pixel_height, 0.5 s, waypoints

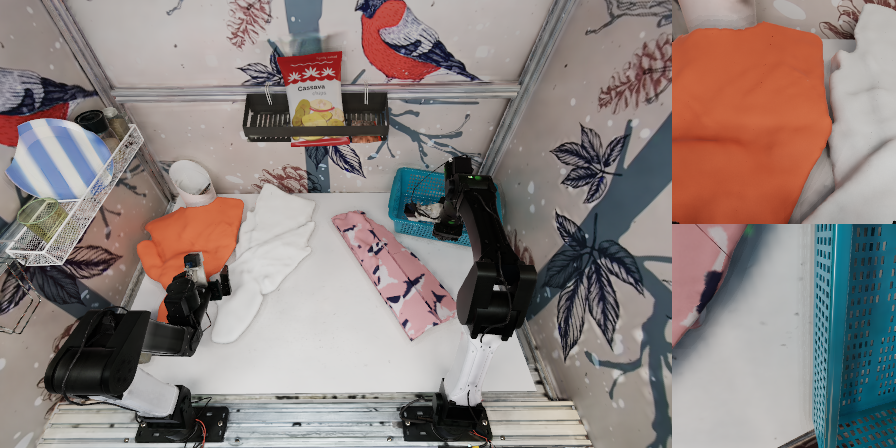R 296 700 565, 9 95 31, 27 -33 91, 53. L -370 793 486, -7 30 95, 100 2 7, 90. Camera 879, 0 77 64, 100 1 0

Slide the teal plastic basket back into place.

R444229181500497499501 L209271086
